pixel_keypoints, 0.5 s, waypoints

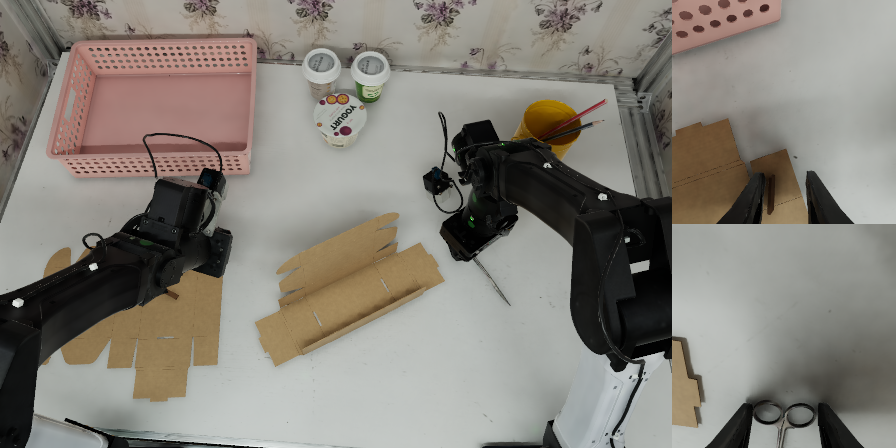R 217 36 907, 1 46 89, 80 -53 27, 44. L -193 27 881, 15 -8 99, 96 27 -12, 28. Camera 842, 0 -44 -90

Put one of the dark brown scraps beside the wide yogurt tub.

R651470473620540475646511475 L337550490387538489356524491
